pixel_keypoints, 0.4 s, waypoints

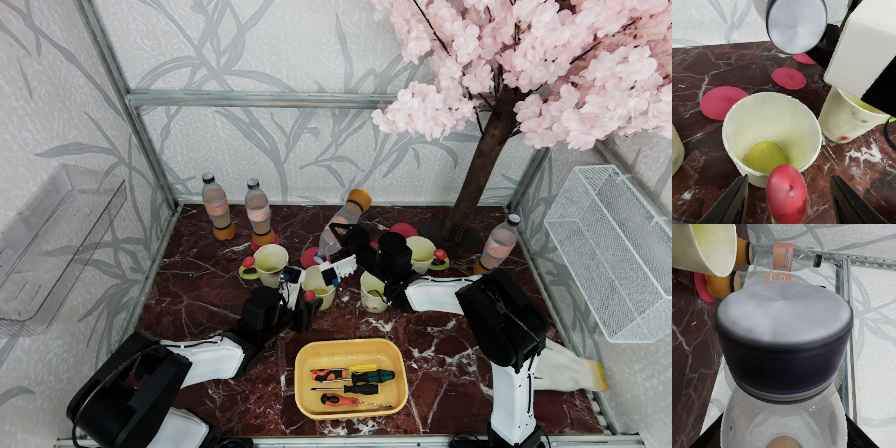R -1 29 919, -72 -47 51, -11 -65 -75, 62. L -68 181 890, 53 -27 80, 84 27 -47, 60. Camera 886, 2 -67 -74

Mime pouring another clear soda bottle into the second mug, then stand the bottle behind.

R534537500497512482499492526 L437640469486608462457587468
